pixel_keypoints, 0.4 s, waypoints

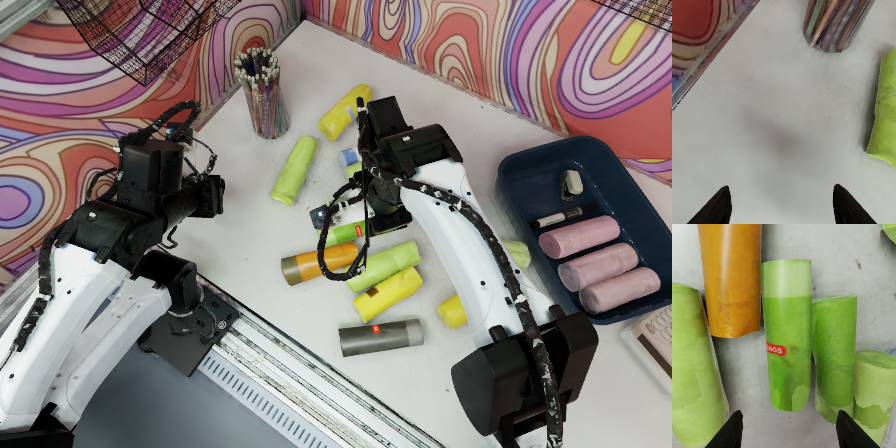R 61 -20 647, -14 25 96, -33 -92 19, 58. L -242 -72 666, 6 -34 94, 100 5 -4, 60. Camera 699, -1 -39 -92

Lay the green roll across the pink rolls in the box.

R540464591532521576517466575 L338470500392443500347440500
